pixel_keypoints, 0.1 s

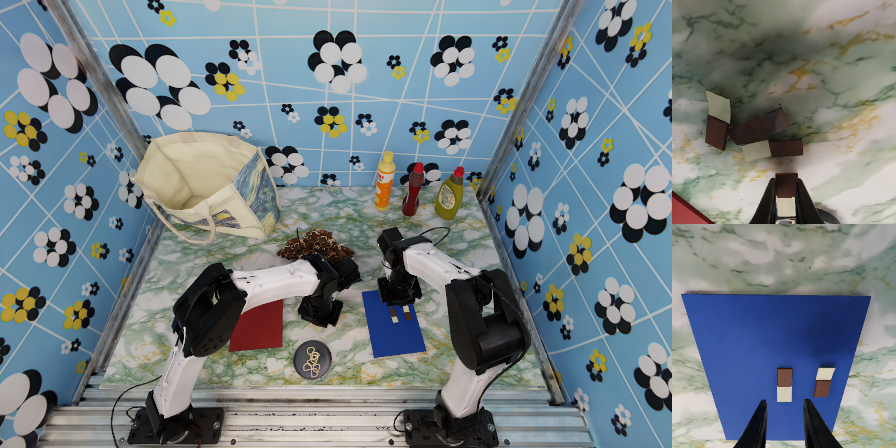R 159 214 898, 1 64 77, 99 -9 7, 25. L -41 265 896, -2 65 76, 95 26 -19, 13. Camera 886, -1 -63 -77

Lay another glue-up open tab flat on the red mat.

R565584500551619500566617500 L485611483490644487481640485
